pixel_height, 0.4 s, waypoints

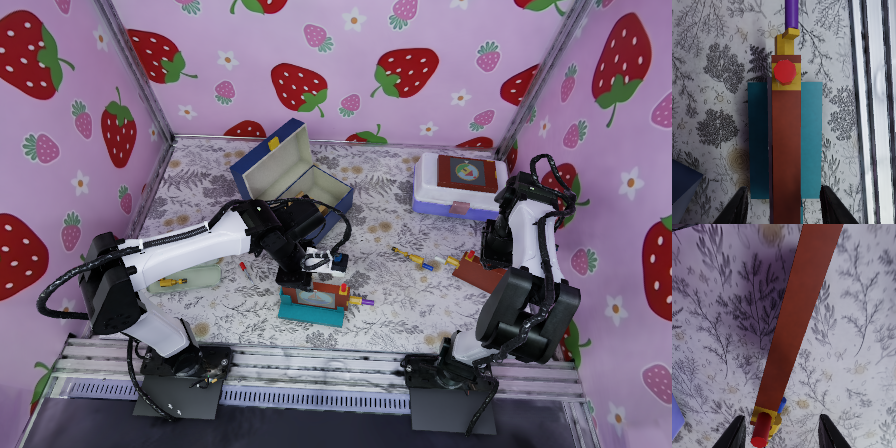R 372 762 416, 8 99 7, -26 8 -96, 44. L -49 756 355, 35 94 -4, -16 1 -99, 44. Camera 911, 1 83 56, 100 -1 0

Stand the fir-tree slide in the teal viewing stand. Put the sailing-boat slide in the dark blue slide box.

R498258143489523486499 L310279156500500500501
